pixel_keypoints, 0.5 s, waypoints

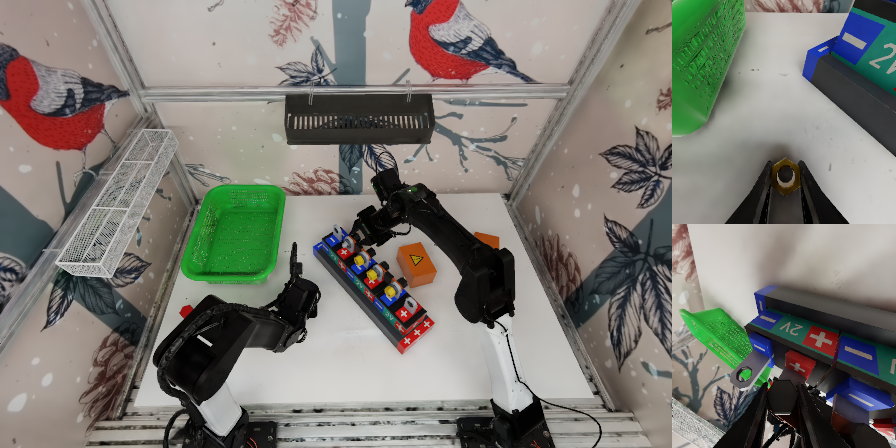R 56 38 938, -57 41 71, 55 84 -5, 26. L -101 197 958, -1 -20 98, 100 -1 1, 23. Camera 887, 0 -64 -77

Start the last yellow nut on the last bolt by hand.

R548494501518517499521526500 L460632505468603504461604504
